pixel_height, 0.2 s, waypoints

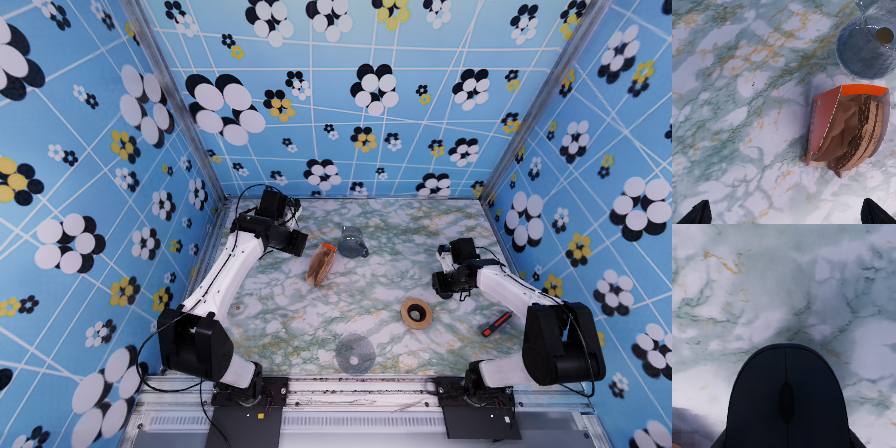R 352 837 410, -3 95 30, 99 0 12, 53. L -136 678 475, 18 87 47, 94 0 -35, 80. Camera 895, 0 78 62, 100 0 0

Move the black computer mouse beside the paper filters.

R426280075505509500488 L291241217500500500501
